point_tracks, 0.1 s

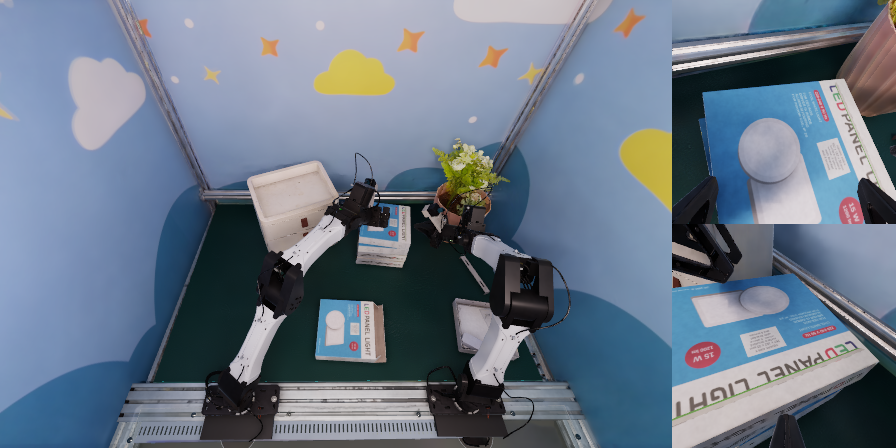R 287 10 966, -74 -18 65, 56 -69 45, 0. L 135 -36 958, 50 -8 86, 86 15 -48, 93. Camera 897, 1 -65 -76
0: (452.5, 233.7, 0.889)
1: (416.6, 228.7, 0.962)
2: (419.0, 224.7, 0.971)
10: (360.3, 215.5, 0.854)
11: (390.3, 215.9, 0.931)
12: (360.1, 211.5, 0.985)

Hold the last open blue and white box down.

0: (460.8, 240.4, 0.844)
1: (423.2, 235.2, 0.922)
2: (425.9, 231.2, 0.932)
10: (357.7, 218.0, 0.821)
11: (387.4, 218.3, 0.903)
12: (355.8, 214.0, 0.952)
